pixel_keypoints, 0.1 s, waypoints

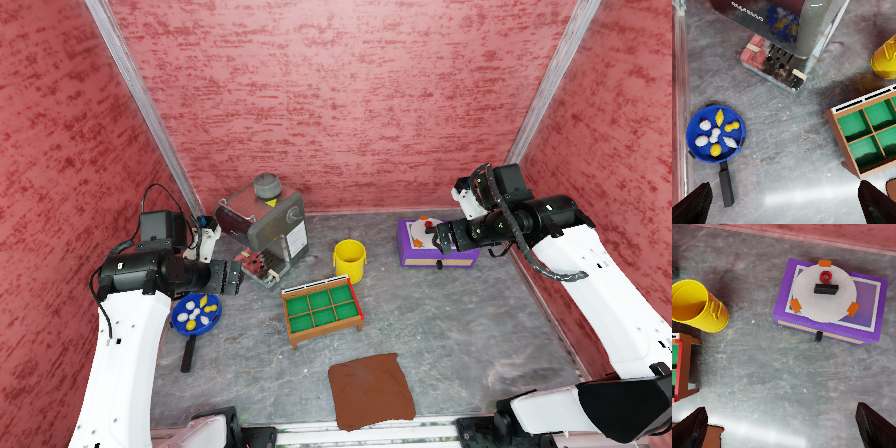R 278 29 667, -12 17 98, 97 -20 16, 94. L -258 114 625, 6 20 98, 100 5 -7, 95. Camera 803, -2 -70 -71

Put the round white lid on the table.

R652506495595528494639511496 L351578492408584490358578494
